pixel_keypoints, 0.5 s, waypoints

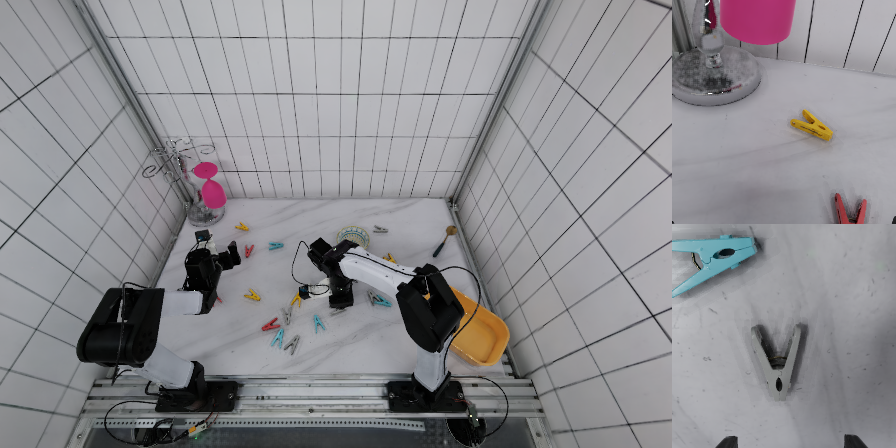R 11 228 867, 0 62 78, -11 -78 62, 49. L -385 77 940, -14 -52 84, 98 -18 5, 92. Camera 887, 0 -64 -77

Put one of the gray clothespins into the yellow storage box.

R503587507505631503502601505 L376570500
